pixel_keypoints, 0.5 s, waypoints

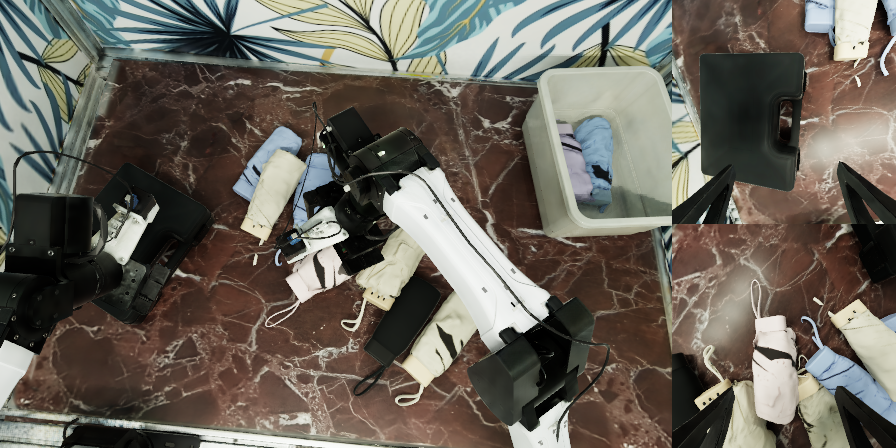R -11 31 677, -38 45 81, -49 -84 23, 93. L -296 54 628, 0 -7 100, 89 45 3, 93. Camera 764, 0 -32 -95

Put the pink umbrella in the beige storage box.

R516495534507597519471506531 L251579502336582501263528501
